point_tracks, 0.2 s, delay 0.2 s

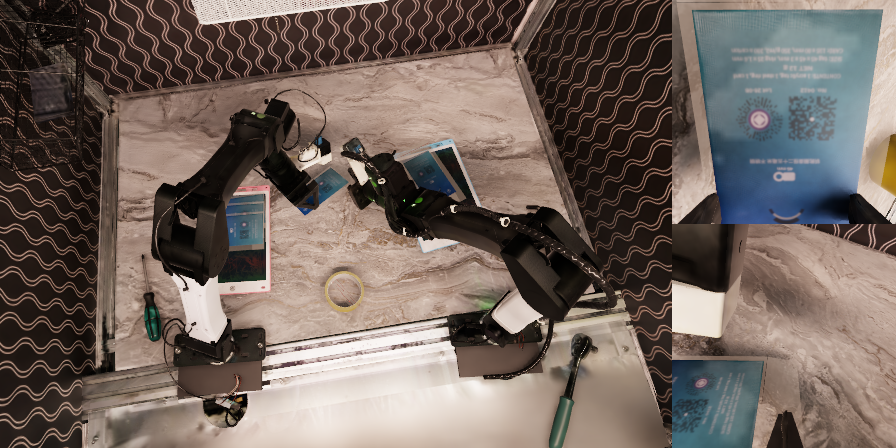R 37 -117 899, -49 -42 76, 78 -61 16, 0. L -71 -63 902, 41 48 78, 57 53 -63, 75. Camera 918, -2 -31 -95
0: (382.6, 191.6, 0.808)
1: (348.9, 175.5, 0.898)
2: (355.7, 170.3, 0.901)
10: (278.0, 165.5, 0.809)
11: (316.4, 207.0, 0.872)
12: (294.8, 186.9, 0.932)

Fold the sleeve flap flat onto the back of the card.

0: (385.7, 203.5, 0.836)
1: (352.8, 186.6, 0.927)
2: (359.3, 181.6, 0.930)
10: (277.8, 165.7, 0.809)
11: (314.4, 205.8, 0.877)
12: (295.8, 188.5, 0.928)
